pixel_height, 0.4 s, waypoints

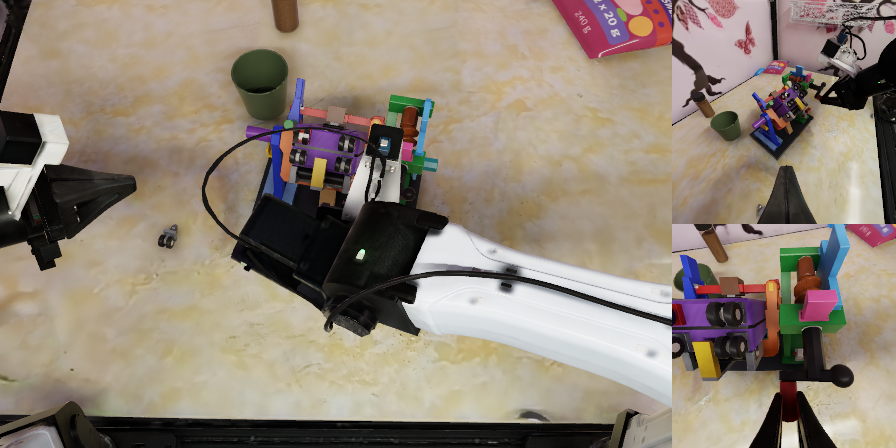R 35 558 256, 13 72 68, 98 2 -21, 14. L -216 479 254, 85 30 44, 46 0 -89, 0. Camera 712, -1 91 41, 100 1 0

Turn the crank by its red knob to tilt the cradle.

R380223144501501499497 L120186234499500500500
